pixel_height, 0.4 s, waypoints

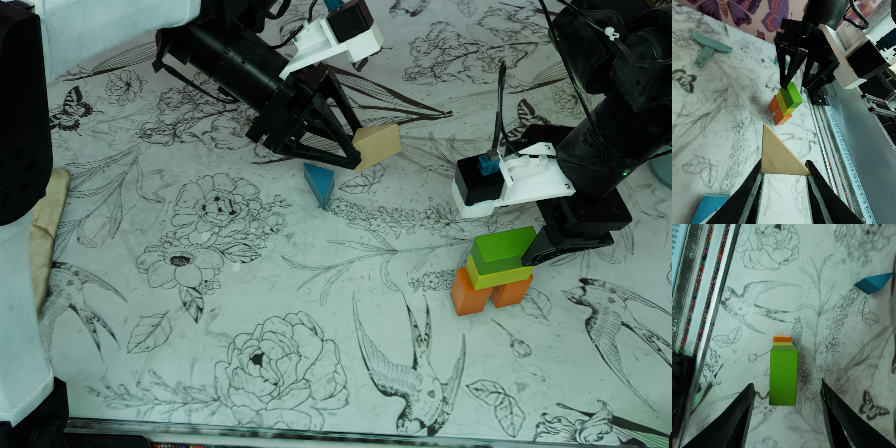R 174 548 338, -37 93 -6, -25 -4 97, 64. L 15 516 410, 79 47 -39, -18 -44 -88, 42. Camera 689, 0 85 53, 100 0 0

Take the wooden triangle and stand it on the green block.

R477142209552471551487 L351147173500500500488
